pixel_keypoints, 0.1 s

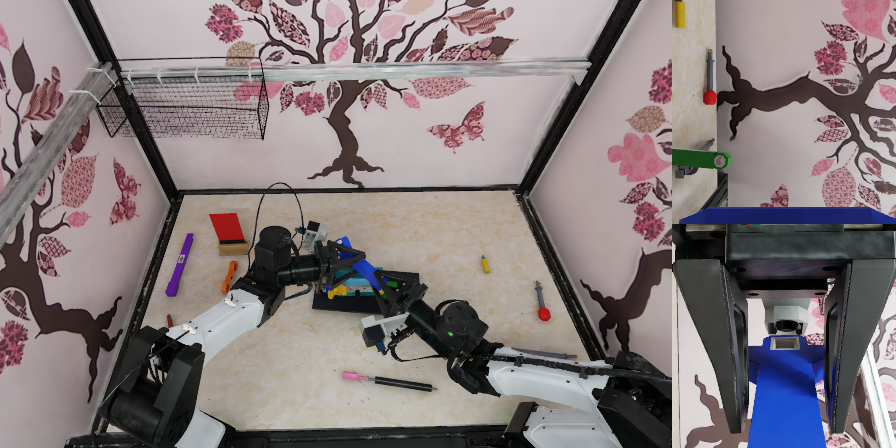R 87 116 763, -69 -59 42, 12 -67 -74, 30. L 43 81 787, 96 -10 26, 13 -66 -74, 40. Camera 894, 0 -64 -77

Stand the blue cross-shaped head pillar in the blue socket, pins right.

R588646499541588484543580513 L463569499522546502517568496
